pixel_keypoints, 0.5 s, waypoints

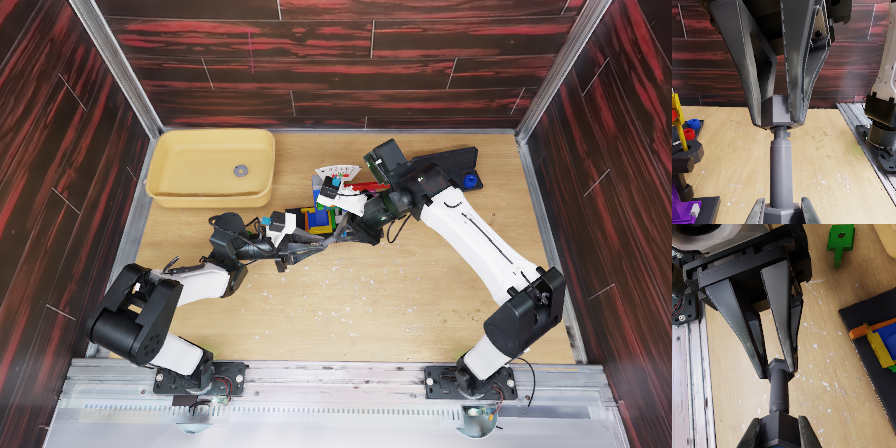R 11 19 828, -66 40 64, 22 -71 67, 21. L -38 43 864, 100 -4 1, 4 86 -51, 20. Camera 981, -1 -49 -87

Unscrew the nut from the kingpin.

R548478501510523520501503484 L427533500483535507482523495
